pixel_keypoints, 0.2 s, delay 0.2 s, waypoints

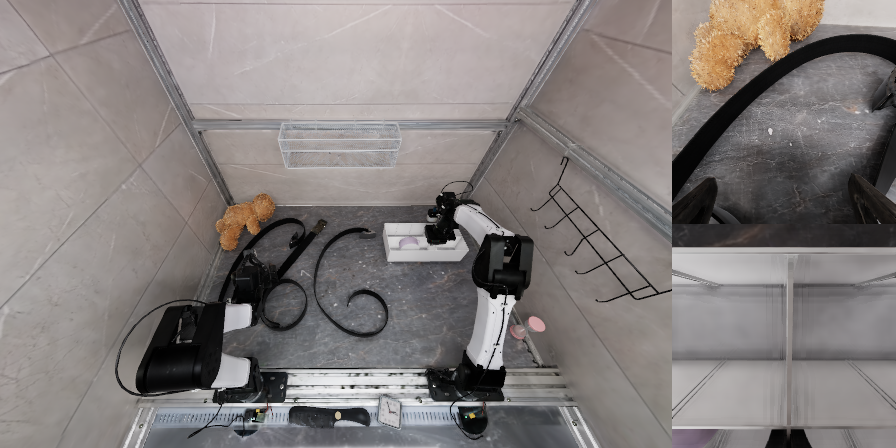R 396 78 900, 1 53 85, 100 -1 -1, 2. L -295 170 819, -24 -30 92, 97 -16 20, 94. Camera 798, 0 -65 -76

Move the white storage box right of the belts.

R606505503593526505595526505 L419595500
